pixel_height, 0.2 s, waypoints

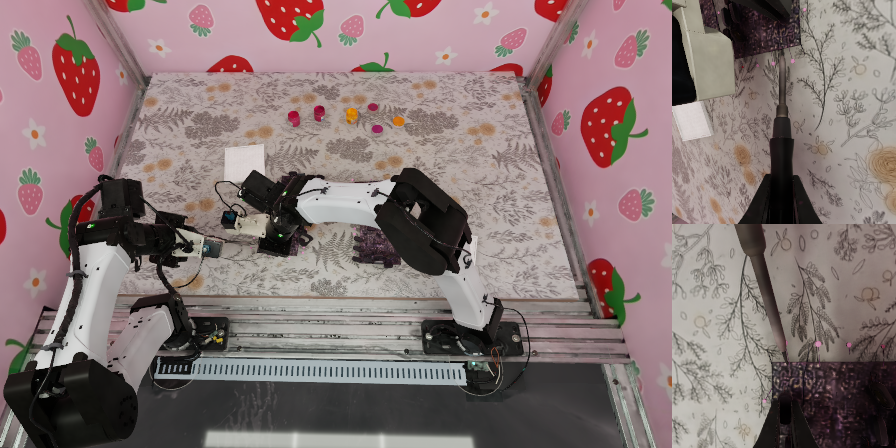R -165 803 367, -38 92 4, 12 1 99, 9. L -311 740 355, 30 86 41, -18 48 -86, 15. Camera 832, -2 89 46, 100 2 0

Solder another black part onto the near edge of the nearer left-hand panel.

R268244032501500501491 L196238092500500500485
